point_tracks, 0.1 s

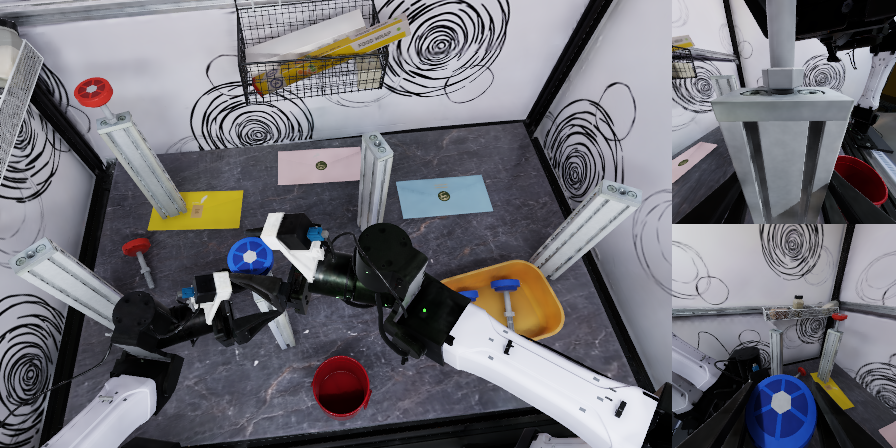R -113 42 532, -98 -18 11, 21 -85 48, 58. L -105 112 659, 95 -29 12, 31 83 -46, 61. Camera 865, -1 -50 -87
0: (339.1, 274.9, 0.519)
1: (237.6, 284.9, 0.514)
2: (256.6, 230.9, 0.551)
10: (194.7, 319.0, 0.645)
11: (275.8, 318.7, 0.641)
12: (263.7, 272.4, 0.678)

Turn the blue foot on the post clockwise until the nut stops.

0: (336.5, 293.8, 0.507)
1: (241.9, 269.3, 0.524)
2: (268.2, 233.3, 0.550)
10: (195.2, 318.8, 0.647)
11: (274.4, 311.8, 0.648)
12: (265.4, 278.3, 0.676)
